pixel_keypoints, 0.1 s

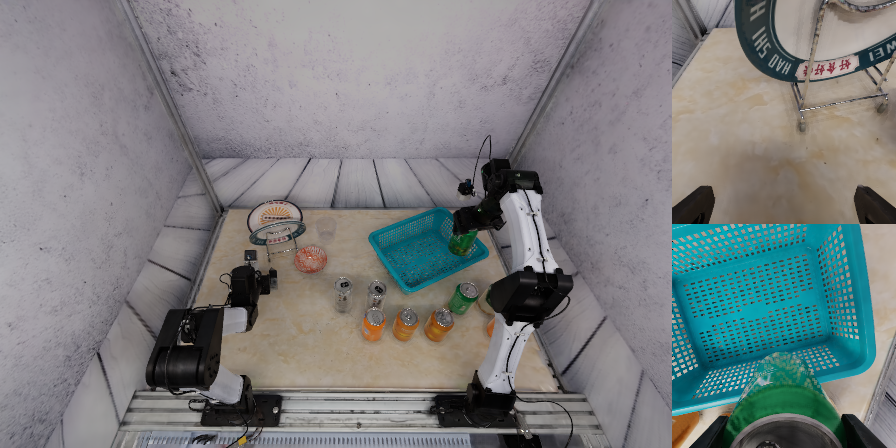R 393 15 847, -5 43 90, 98 -14 12, 66. L -265 161 951, -9 -33 94, 100 -2 9, 88. Camera 898, -1 -66 -75

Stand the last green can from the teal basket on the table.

R651488431615516444639508446 L415601500438570500406572500
